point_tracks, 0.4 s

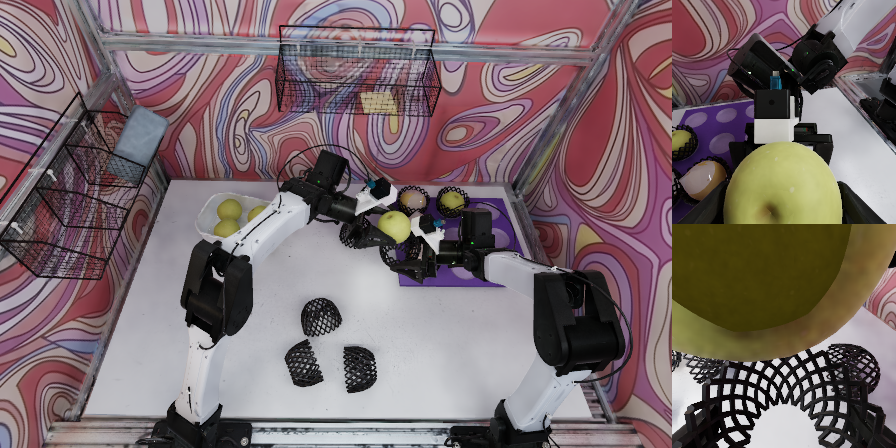R 149 64 889, -94 -1 34, 23 -75 62, 89. L 120 6 813, 92 34 17, -19 79 -58, 72. Camera 886, 3 -62 -78
0: (451.9, 252.7, 0.849)
1: (395.9, 269.8, 0.855)
2: (401.6, 233.4, 0.923)
10: (340.4, 207.2, 0.792)
11: (389.3, 244.1, 0.786)
12: (393.7, 210.2, 0.839)

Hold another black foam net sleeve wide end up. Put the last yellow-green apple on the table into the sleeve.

0: (451.3, 252.4, 0.848)
1: (395.7, 268.0, 0.858)
2: (400.7, 235.1, 0.919)
10: (352.5, 222.7, 0.831)
11: (399.2, 257.0, 0.829)
12: (400.3, 226.2, 0.886)
